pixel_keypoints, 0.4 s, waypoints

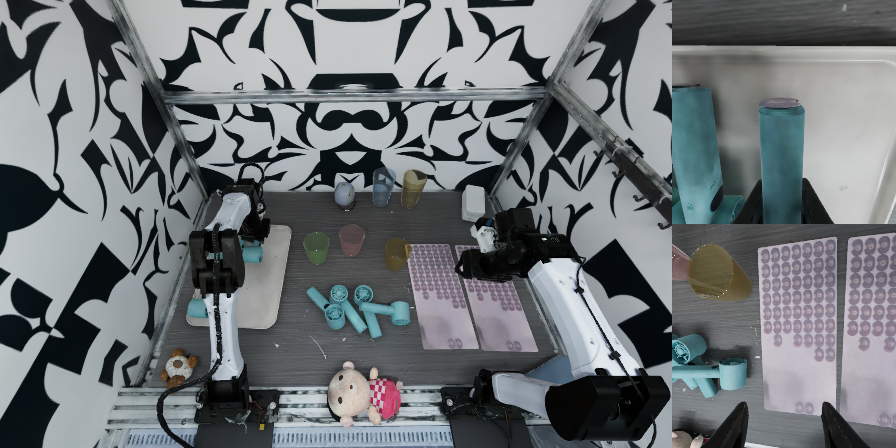R 338 118 774, -19 29 94, 98 11 16, 49. L -264 55 1030, -2 54 84, 100 5 -1, 22. Camera 887, 0 -62 -78

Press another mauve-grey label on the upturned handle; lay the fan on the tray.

R664557500618567499645570501 L416500516428526516420527516
